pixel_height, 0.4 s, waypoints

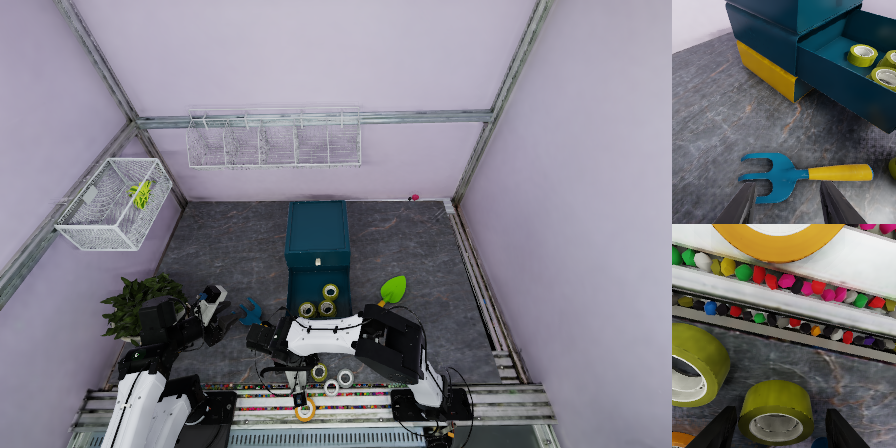R -116 879 224, -1 100 8, -98 1 -21, 64. L -289 753 320, 58 50 64, 75 0 -67, 45. Camera 899, -1 77 64, 100 1 0

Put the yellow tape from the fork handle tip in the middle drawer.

R298361020500500500460 L232310146500500500501
